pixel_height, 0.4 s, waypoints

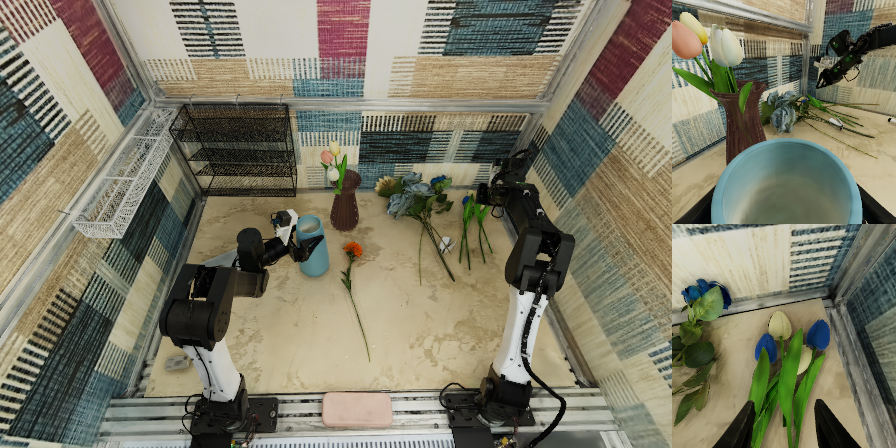R 505 770 733, 12 75 66, 98 1 -20, 43. L -70 695 536, 81 0 58, 58 -1 -81, 77. Camera 884, 0 78 62, 100 0 0

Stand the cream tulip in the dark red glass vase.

R484199102496498500501 L311229189500500500458
